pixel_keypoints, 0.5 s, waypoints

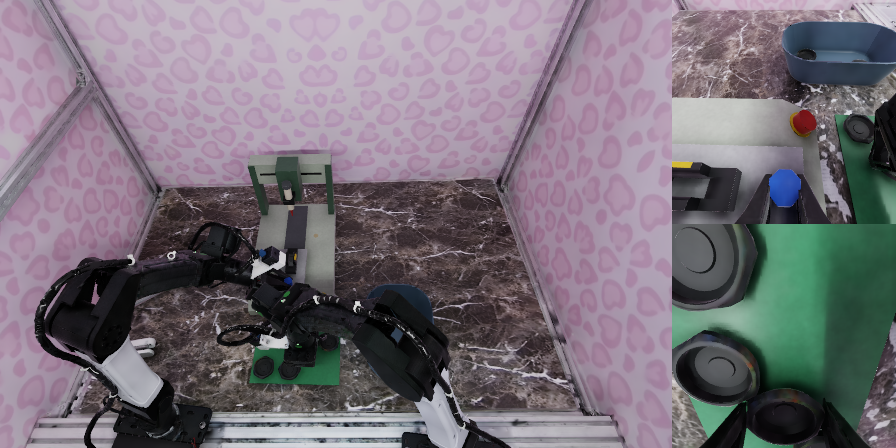R -74 301 882, 2 61 79, 6 -79 61, 51. L -121 145 916, 89 28 36, 1 78 -63, 19. Camera 898, -3 -62 -78

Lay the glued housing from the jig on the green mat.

R465662498469711501473674494 L403571500450597503451580498
